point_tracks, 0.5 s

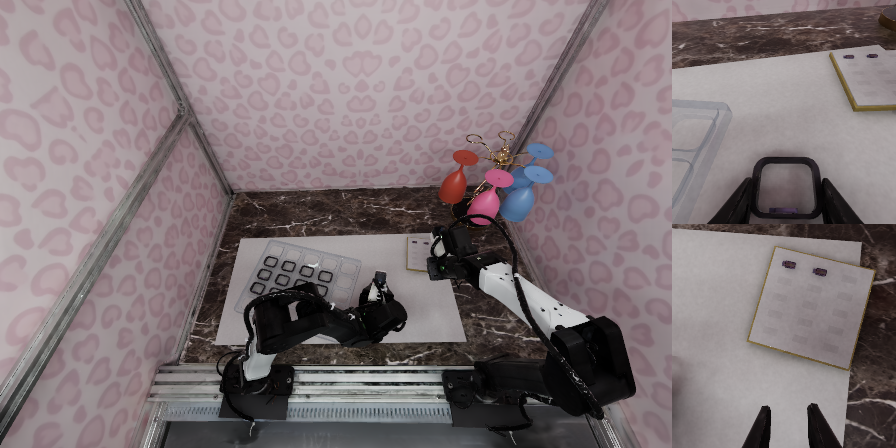R 304 134 862, -6 16 99, 99 -11 8, 27. L 136 205 895, 22 -44 87, 98 14 -17, 48. Camera 887, -5 -61 -79
0: (452.9, 266.9, 0.744)
1: (427.3, 268.3, 0.860)
2: (441.9, 266.4, 0.864)
10: (374.9, 315.1, 0.790)
11: (389.1, 289.9, 0.889)
12: (368.0, 286.1, 0.901)

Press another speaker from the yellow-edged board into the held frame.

0: (456.5, 270.3, 0.744)
1: (429.7, 266.5, 0.862)
2: (445.1, 263.6, 0.865)
10: (374.5, 319.5, 0.807)
11: (387.7, 294.7, 0.907)
12: (368.2, 290.8, 0.917)
